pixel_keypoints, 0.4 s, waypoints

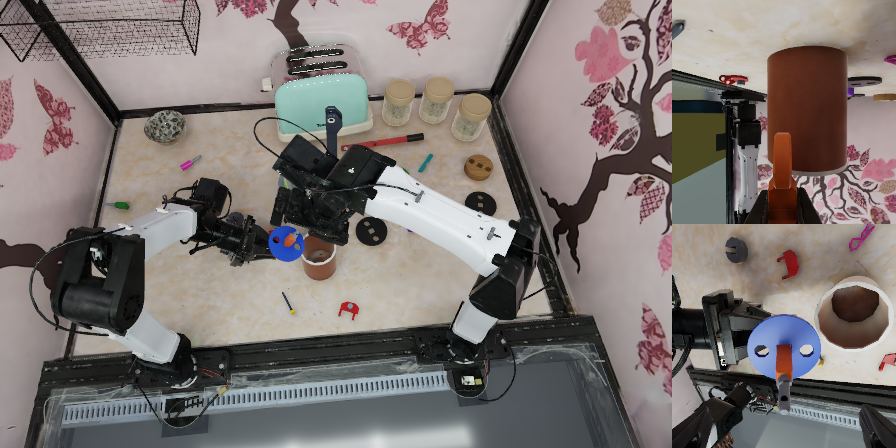R -67 9 747, -40 34 85, 91 30 30, 95. L -130 61 872, 90 31 30, 16 -88 45, 14. Camera 915, -1 -45 -89

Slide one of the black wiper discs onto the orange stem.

R526419625482432631533463611 L389516500443534497441547504
